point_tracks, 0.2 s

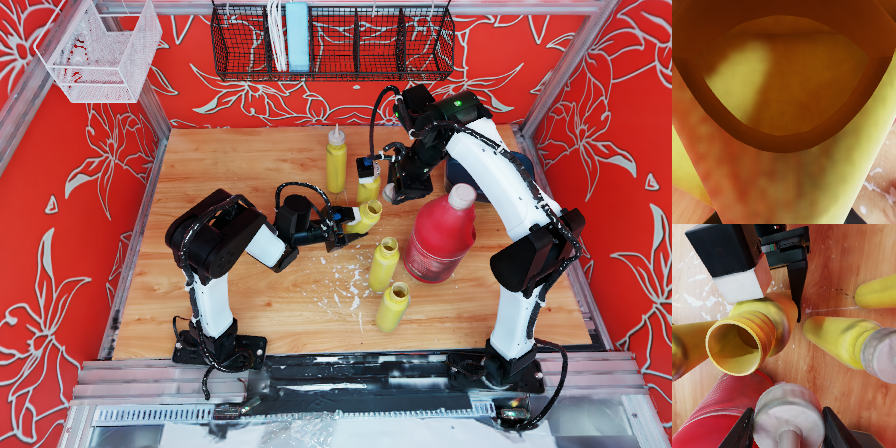R 126 -70 793, -29 43 85, -9 -90 43, 42. L 58 1 906, 93 -14 35, 23 94 -24, 49. Camera 871, 1 -51 -86
0: (422.5, 158.3, 0.690)
1: (397.4, 203.9, 0.779)
2: (392.8, 178.8, 0.806)
10: (313.3, 231.6, 0.863)
11: (363.3, 238.1, 0.897)
12: (356.3, 211.3, 0.914)

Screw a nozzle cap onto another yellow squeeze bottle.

0: (427.3, 160.4, 0.665)
1: (399.5, 205.2, 0.756)
2: (394.2, 180.5, 0.779)
10: (313.3, 231.6, 0.863)
11: (363.1, 237.4, 0.898)
12: (356.5, 211.9, 0.913)
